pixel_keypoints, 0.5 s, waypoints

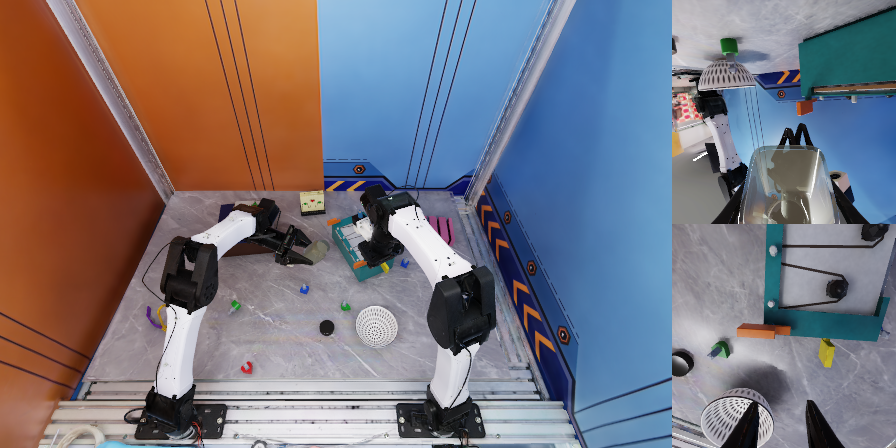R 109 103 865, -5 56 82, 86 -40 33, 33. L -71 88 907, 93 38 2, 31 -78 55, 45. Camera 879, 0 -65 -76

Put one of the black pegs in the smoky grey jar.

R547490581533526580545519573 L437522500478534497472558503
